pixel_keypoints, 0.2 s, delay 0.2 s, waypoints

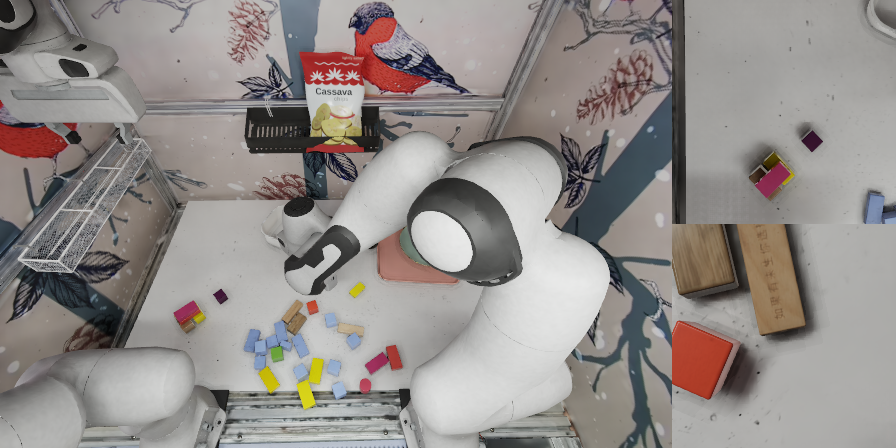R -77 143 878, 2 65 76, -70 -54 47, 42. L -413 -151 527, 0 67 74, 100 0 -1, 78. Camera 881, 0 -65 -76

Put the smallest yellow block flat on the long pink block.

R489535501498582498482560503 L216262499293371499234371499
